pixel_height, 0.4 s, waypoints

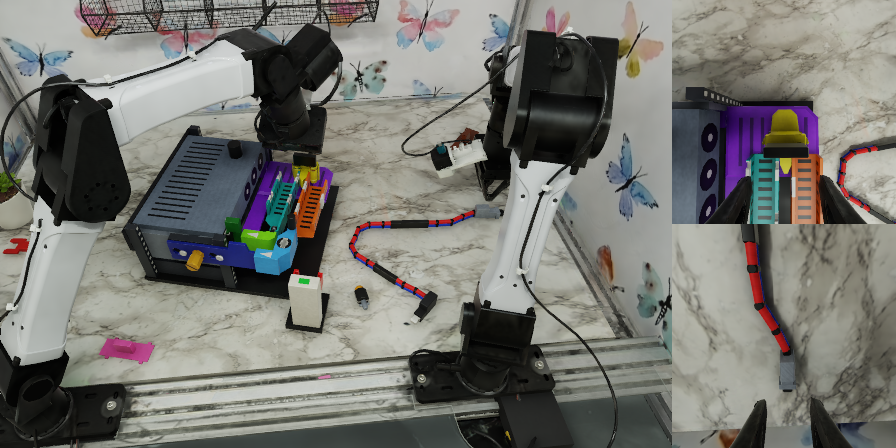R 278 611 671, 1 100 0, 0 0 100, 34. L -67 512 674, 7 87 48, 99 1 -16, 51. Camera 685, -1 72 69, 100 1 0

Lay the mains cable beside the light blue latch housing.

R483207027499498500499 L300146173500500500499
